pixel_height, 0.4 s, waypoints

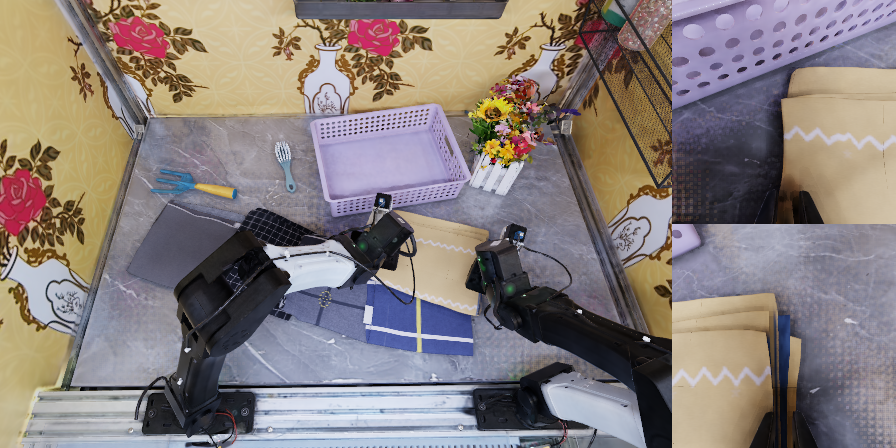R 315 805 363, 17 73 67, 94 9 -33, 13. L 88 804 426, 25 75 62, 96 -8 -28, 14. Camera 839, -1 86 51, 100 1 0

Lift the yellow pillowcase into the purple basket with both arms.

R486276018495497501487 L379247022498503500486
